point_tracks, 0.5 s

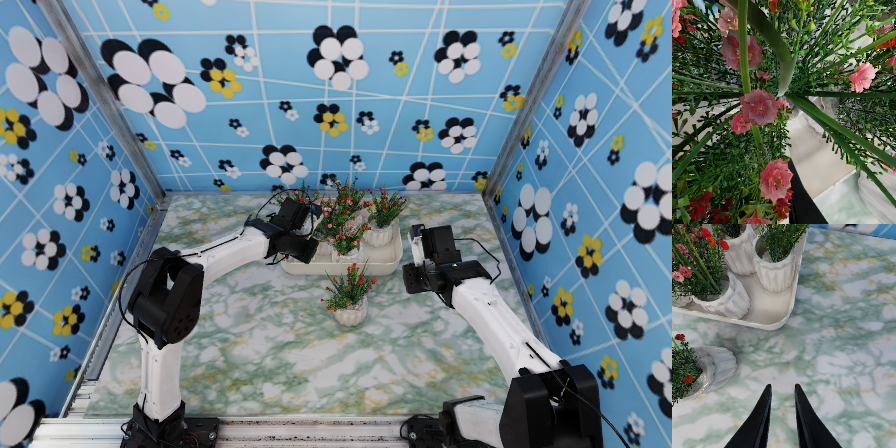R 194 126 844, -9 12 99, 98 -14 11, 23. L -77 68 969, 30 17 94, 85 40 -34, 11. Camera 882, -1 -64 -77
0: (433.7, 276.7, 0.725)
1: (406.9, 276.7, 0.842)
2: (423.9, 273.9, 0.846)
10: (290.7, 243.0, 0.856)
11: (313.3, 250.7, 0.964)
12: (304.1, 245.9, 0.974)

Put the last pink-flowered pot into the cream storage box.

0: (433.7, 276.6, 0.725)
1: (407.0, 276.6, 0.841)
2: (423.7, 273.9, 0.846)
10: (290.8, 244.8, 0.862)
11: (311.2, 252.0, 0.971)
12: (305.4, 248.9, 0.978)
